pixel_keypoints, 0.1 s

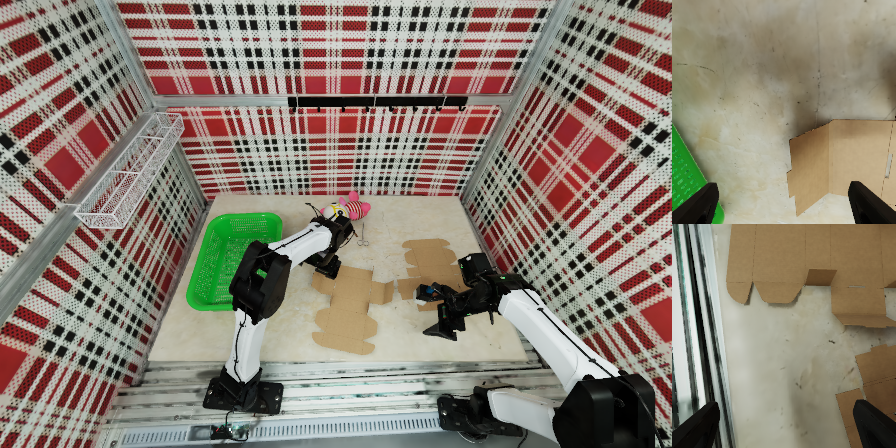R 250 251 751, -58 47 67, 16 -73 66, 86. L -70 149 917, -27 50 82, 91 42 4, 86. Camera 855, 2 -66 -75

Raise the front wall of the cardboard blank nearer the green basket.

R629618500592667496590608503 L492534478501579458475546499
